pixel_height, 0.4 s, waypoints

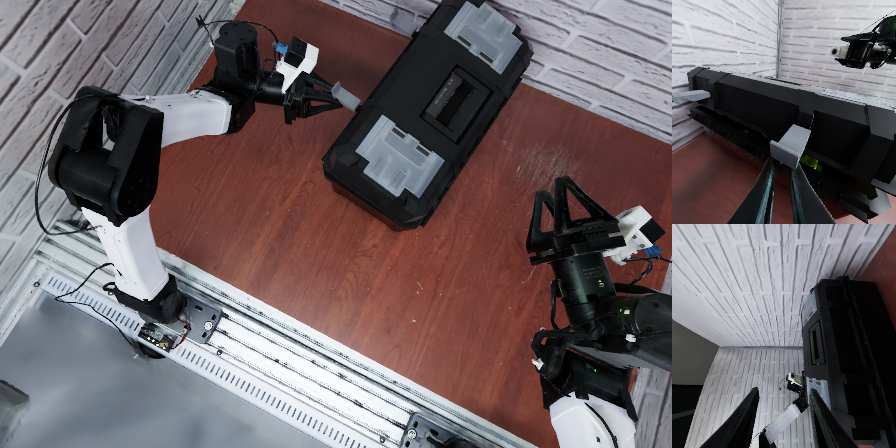R 289 470 150, -17 2 98, -1 100 -2, 49. L -2 597 371, 99 8 -13, -13 -9 -99, 14. Camera 754, -1 97 22, 100 1 0

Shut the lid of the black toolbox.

R553195284500500499501 L332106132507504496501
